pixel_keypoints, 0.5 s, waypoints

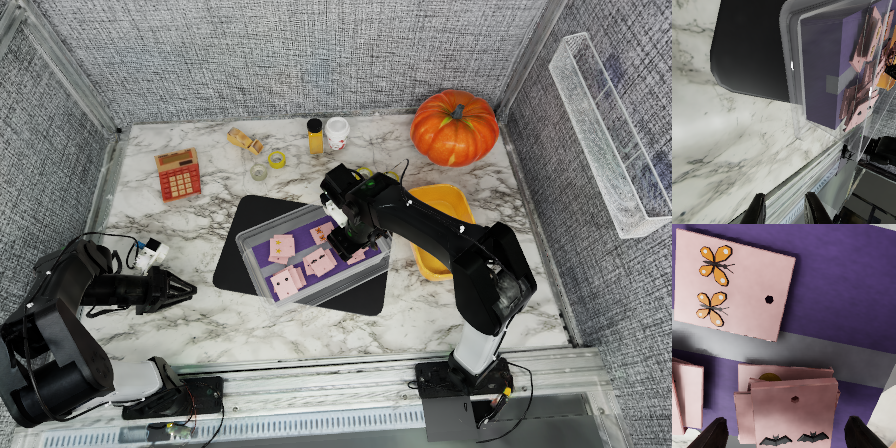R 40 47 884, -9 38 92, 79 -54 30, 66. L -311 144 816, 75 16 65, 62 -50 -60, 24. Camera 889, 0 -48 -88

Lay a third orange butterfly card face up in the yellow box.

R519488474499533479527506475 L291598500359595498348609502
